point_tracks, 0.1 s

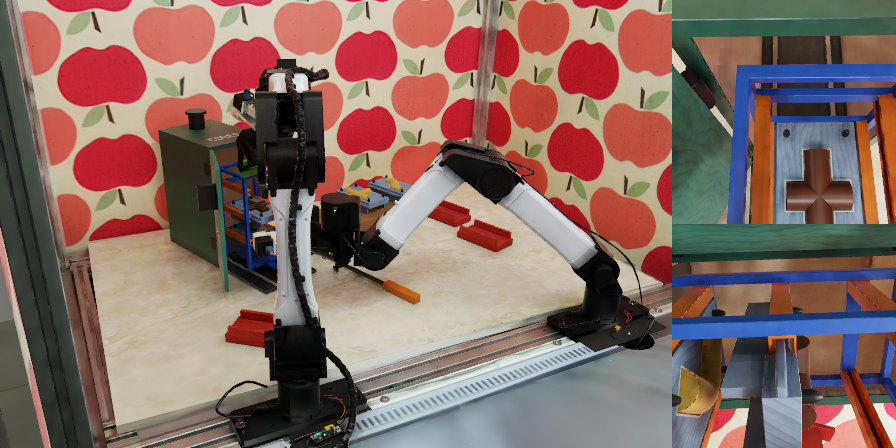R -117 -6 1279, -70 -29 66, 1 -92 -40, 36. L -169 -120 1247, -50 46 74, 71 -28 65, 46. Camera 632, 0 -92 -40
0: (318.5, 238.9, 1.201)
1: (279.2, 233.4, 1.290)
2: (278.5, 208.2, 1.268)
10: (277.3, 129.9, 1.158)
11: (264.6, 160.5, 1.268)
12: (238.3, 167.5, 1.225)

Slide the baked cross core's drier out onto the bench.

0: (316.1, 238.0, 1.204)
1: (277.5, 232.9, 1.295)
2: (276.5, 207.4, 1.272)
10: (278.2, 129.8, 1.154)
11: (262.8, 161.4, 1.260)
12: (242.8, 166.9, 1.227)
